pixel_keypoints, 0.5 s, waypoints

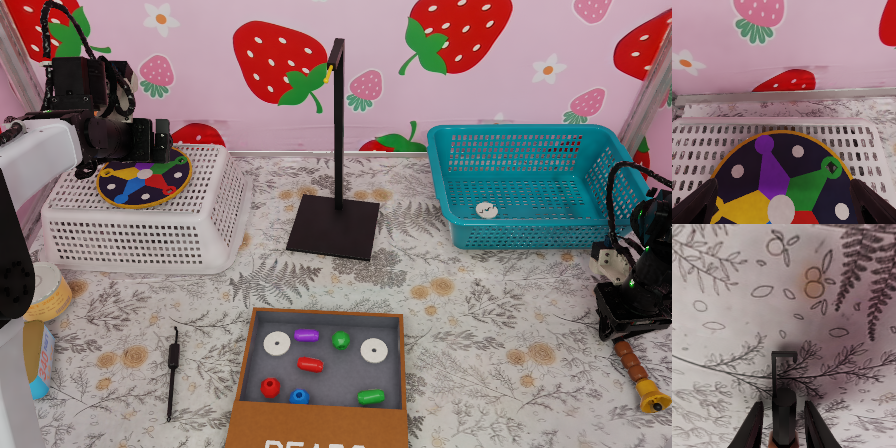R 425 164 805, 0 69 73, 100 -7 6, 32. L -326 -137 879, 4 -12 99, 100 4 -4, 94. Camera 714, 0 -69 -73

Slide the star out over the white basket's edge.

R816579484775654487788651484 L271372500340378500270375500
